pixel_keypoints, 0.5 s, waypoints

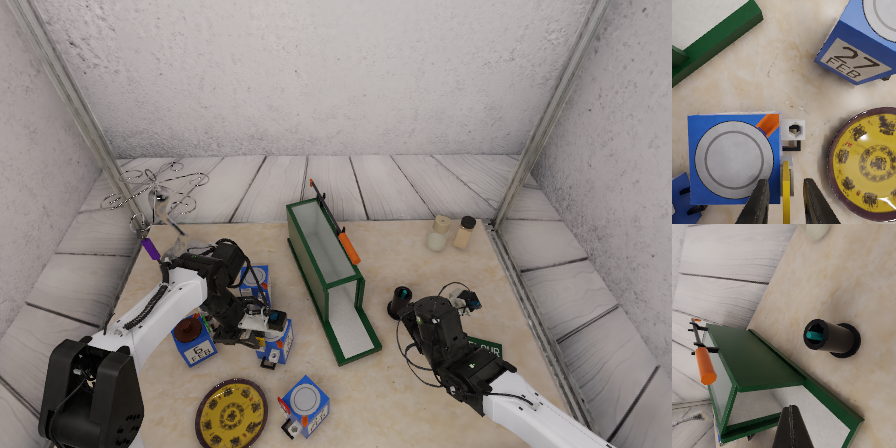R 166 181 774, -10 -25 96, 48 83 27, 0. L -174 251 785, 39 70 61, -22 71 -67, 23. Camera 863, 2 -69 -72

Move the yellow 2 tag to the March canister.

R610744545598676533596687535 L390626500417683503424661497
